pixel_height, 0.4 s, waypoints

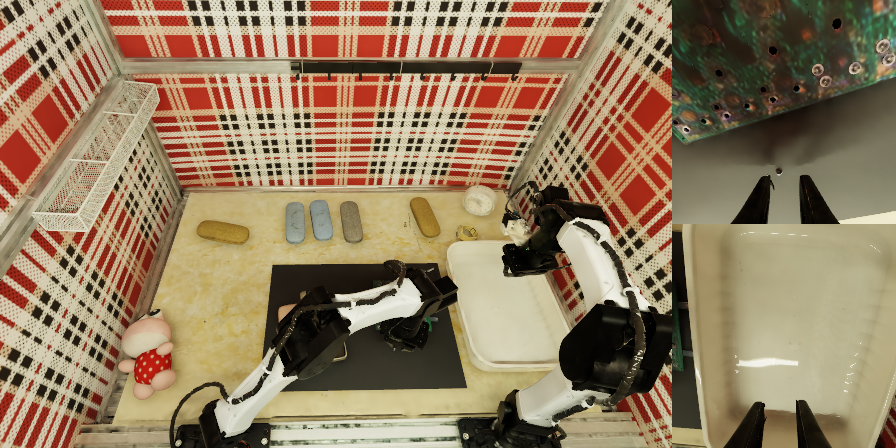R 430 720 452, -2 99 16, 99 0 12, 19. L 166 863 329, -3 100 -7, 93 0 -38, 21. Camera 895, 1 77 64, 100 -1 0

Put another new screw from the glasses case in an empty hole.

R512271174500500500501 L397344028500499501495
